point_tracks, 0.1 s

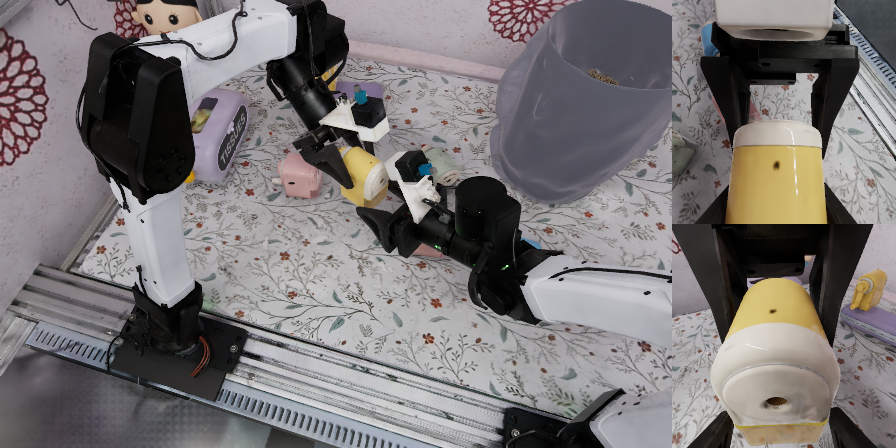R 66 -37 658, -70 -40 59, 68 -62 39, 65. L 32 -81 646, 54 78 31, -67 63 -39, 47. Camera 695, -2 -53 -85
0: (446.1, 232.1, 0.587)
1: (360.8, 216.8, 0.641)
2: (396.3, 183.7, 0.674)
10: (312.5, 100.4, 0.608)
11: (342.3, 183.1, 0.632)
12: (371.7, 157.2, 0.659)

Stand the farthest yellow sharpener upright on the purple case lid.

0: (453.1, 237.0, 0.584)
1: (366.9, 221.0, 0.638)
2: (402.4, 187.4, 0.671)
10: (312.5, 100.4, 0.608)
11: (346.2, 179.7, 0.636)
12: (368.2, 160.3, 0.656)
